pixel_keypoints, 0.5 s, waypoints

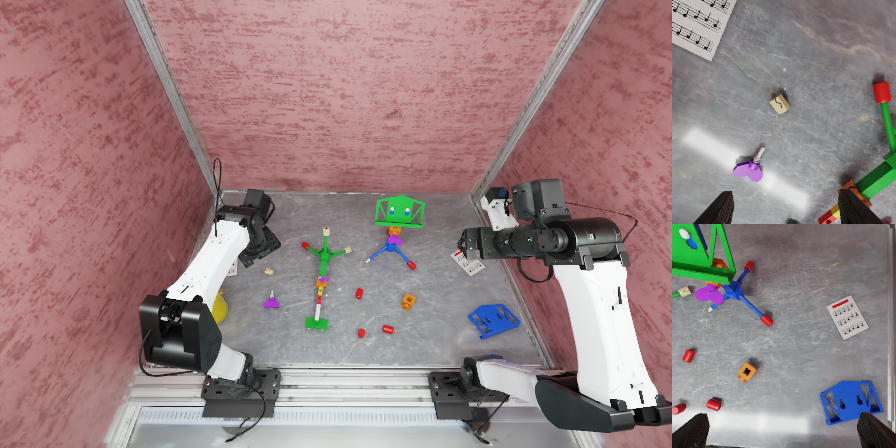R 341 46 633, -6 11 99, 100 -5 6, 92. L -221 89 795, -9 40 91, 80 -53 30, 64. Camera 863, 3 -63 -78

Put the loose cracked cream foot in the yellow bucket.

R680526500 L423529615437543595422570584
